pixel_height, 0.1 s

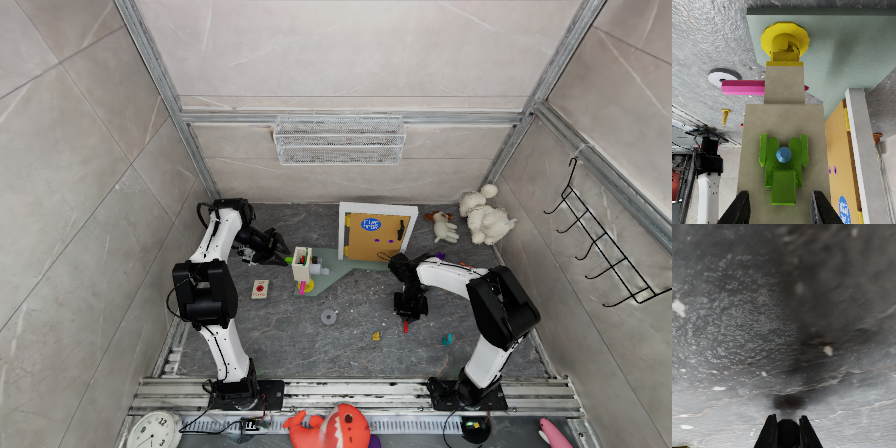R 234 880 332, -1 97 -23, 98 -3 -18, 15. L -155 713 462, 67 74 -6, 10 0 100, 36. Camera 901, 0 77 64, 100 0 0

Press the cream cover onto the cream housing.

R406316060492508510485 L274256196507510505534
